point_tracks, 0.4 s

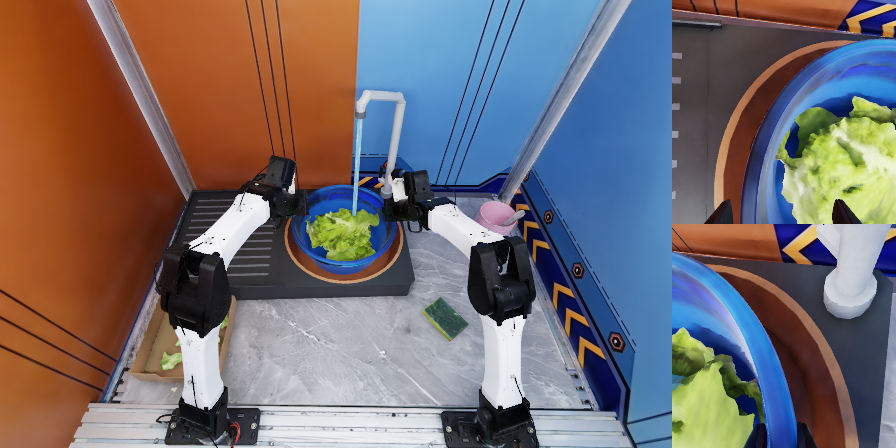R 160 -45 999, -33 -4 94, 94 -9 33, 16. L -113 -48 928, 19 5 98, 98 -11 -18, 53. Camera 860, 0 -65 -76
0: (408.9, 209.4, 0.886)
1: (382.5, 210.0, 0.993)
2: (392.9, 209.1, 1.005)
10: (282.1, 202.4, 0.811)
11: (309.1, 205.9, 0.922)
12: (284.6, 208.9, 0.935)

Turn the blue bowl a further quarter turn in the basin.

0: (404.6, 226.3, 0.846)
1: (388.6, 221.5, 0.964)
2: (398.2, 223.5, 0.966)
10: (281.3, 202.2, 0.806)
11: (308.5, 205.6, 0.917)
12: (283.8, 208.5, 0.930)
